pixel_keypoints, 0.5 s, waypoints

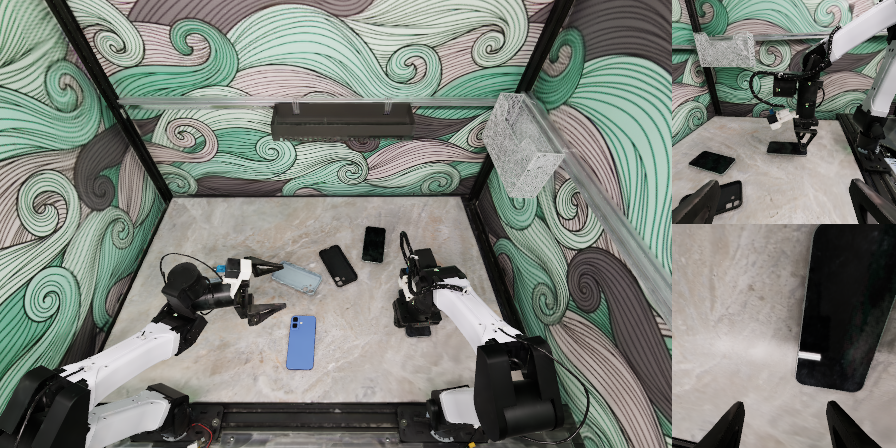R 187 254 852, -13 58 81, 98 -3 18, 59. L -124 135 713, 99 -13 8, 15 77 -61, 93. Camera 885, 0 -65 -76

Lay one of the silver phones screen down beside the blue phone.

R590606505556632511597627508 L388604500445630497442558503
